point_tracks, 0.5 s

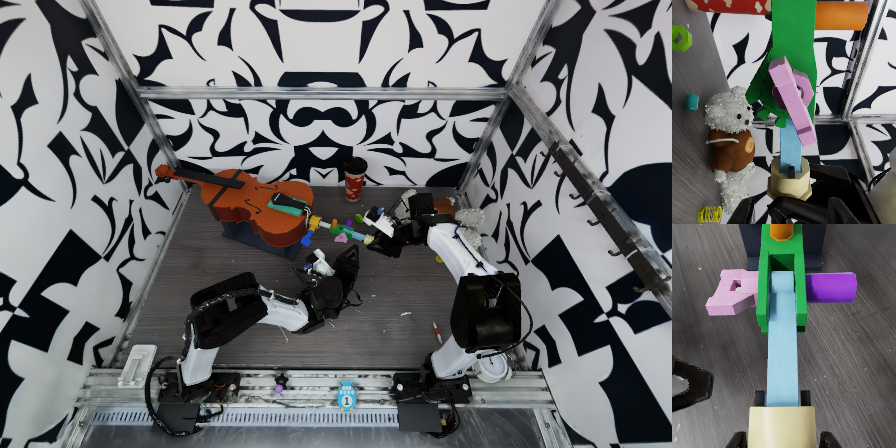R 109 54 881, -70 20 69, 38 -71 59, 33. L 53 82 855, 38 -73 57, 4 -60 -80, 34. Camera 897, 1 -61 -79
0: (407.5, 235.0, 0.799)
1: (369.9, 248.8, 0.866)
2: (375.3, 235.4, 0.897)
10: (338.6, 287.7, 0.787)
11: (355.2, 247.4, 0.834)
12: (353.5, 257.3, 0.877)

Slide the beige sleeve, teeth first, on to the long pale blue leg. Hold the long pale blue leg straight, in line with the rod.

0: (400.2, 232.0, 0.802)
1: (364.8, 241.6, 0.878)
2: (366.9, 236.6, 0.890)
10: (338.6, 287.7, 0.787)
11: (355.2, 247.3, 0.833)
12: (353.5, 257.4, 0.877)
